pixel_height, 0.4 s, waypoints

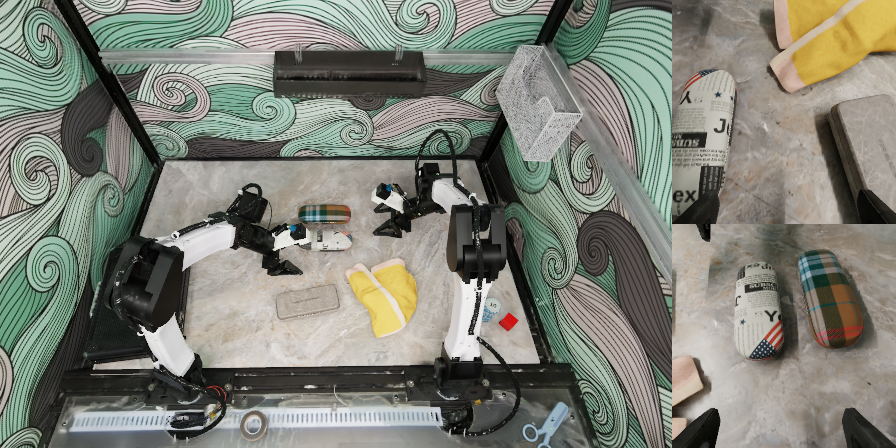R 124 848 587, -80 60 4, 10 8 99, 77. L -96 845 467, 74 67 1, 2 -1 -100, 82. Camera 933, 0 83 56, 100 -1 0

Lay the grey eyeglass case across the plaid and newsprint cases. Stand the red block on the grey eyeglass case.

R422244098497534465491 L298295077496479544505
